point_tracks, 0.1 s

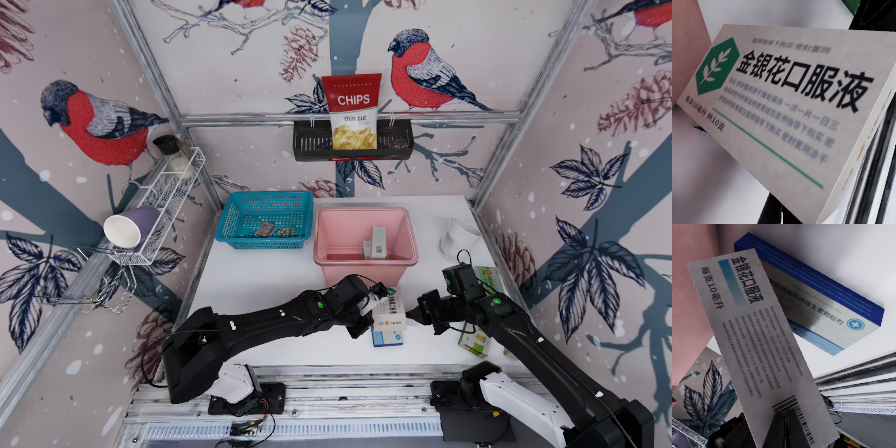R 207 253 761, -64 33 70, 27 94 -20, 0. L 94 269 779, 60 34 72, 45 60 -66, 0. Camera 886, 0 -65 -76
0: (449.9, 309.8, 0.678)
1: (408.9, 310.7, 0.763)
2: (411.2, 317.9, 0.759)
10: (344.5, 313.5, 0.692)
11: (370.6, 320.9, 0.772)
12: (366.9, 315.1, 0.785)

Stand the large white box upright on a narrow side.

0: (450.8, 305.1, 0.661)
1: (407.1, 307.3, 0.741)
2: (409.6, 314.6, 0.737)
10: (347.7, 305.1, 0.661)
11: (378.5, 312.1, 0.734)
12: (374.8, 306.1, 0.748)
